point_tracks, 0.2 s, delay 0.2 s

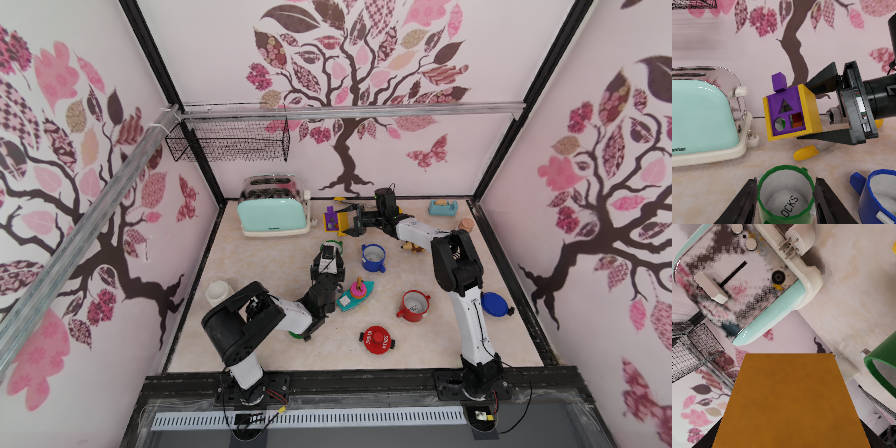R 15 -11 972, -94 5 34, 11 98 15, 66. L -20 90 861, 5 -74 68, 100 6 -1, 38. Camera 879, -1 -65 -76
0: (373.0, 219.0, 0.931)
1: (338.8, 208.9, 0.965)
2: (341.3, 232.6, 0.978)
10: (326.9, 285.8, 0.780)
11: (338.9, 252.8, 0.861)
12: (320.6, 251.7, 0.861)

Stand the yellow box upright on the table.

0: (373.3, 218.4, 0.926)
1: (339.1, 214.0, 0.958)
2: (340.6, 226.2, 0.969)
10: (332.9, 298.2, 0.789)
11: (339.4, 264.3, 0.875)
12: (322.2, 263.4, 0.865)
